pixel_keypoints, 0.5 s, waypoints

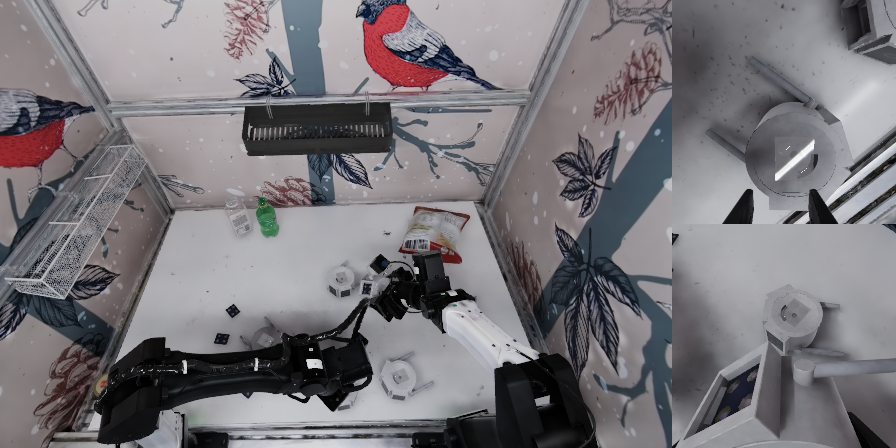R 111 174 856, -58 9 81, 60 -62 50, 78. L -6 359 753, 17 48 86, 71 54 -45, 34. Camera 895, -3 -65 -76

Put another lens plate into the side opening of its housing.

R588606534560644543574604534 L490731495513752492493722498
